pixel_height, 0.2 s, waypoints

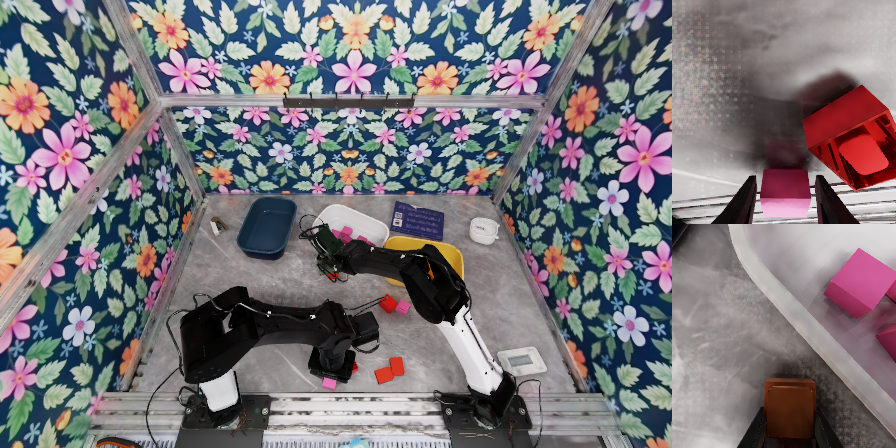R -22 858 580, -17 81 55, 95 0 30, 31. L -11 853 228, -3 99 -17, 97 -1 -24, 45. Camera 875, 0 76 65, 100 0 0

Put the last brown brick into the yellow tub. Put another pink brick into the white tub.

R327259042499500500469 L331376021500500500455
